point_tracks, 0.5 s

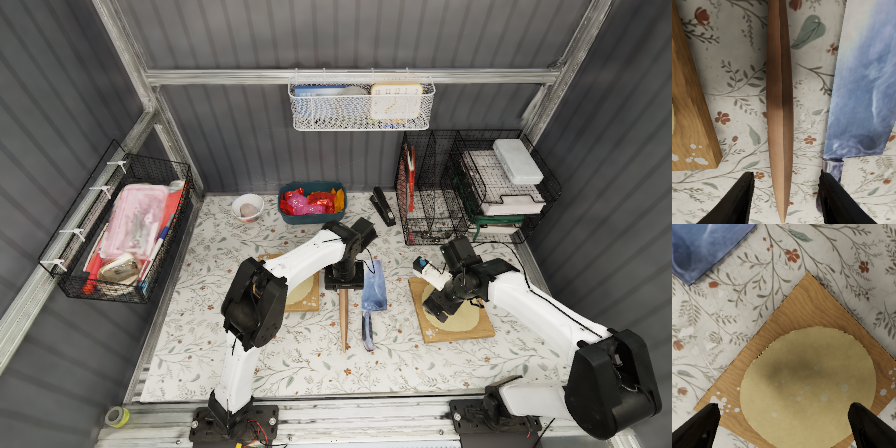R 279 198 854, -10 39 91, 68 -64 35, 88. L 26 178 892, 5 61 79, 100 -1 -5, 46. Camera 882, -1 -63 -77
0: (460.0, 288.3, 0.744)
1: (427.7, 312.2, 0.835)
2: (450.5, 283.3, 0.873)
10: (344.2, 266.0, 0.797)
11: (357.1, 287.4, 0.890)
12: (333.8, 287.5, 0.893)

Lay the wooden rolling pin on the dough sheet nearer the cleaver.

0: (459.1, 290.8, 0.751)
1: (428.2, 315.1, 0.841)
2: (450.6, 286.2, 0.879)
10: (344.9, 269.9, 0.809)
11: (355.3, 292.5, 0.901)
12: (332.6, 292.4, 0.901)
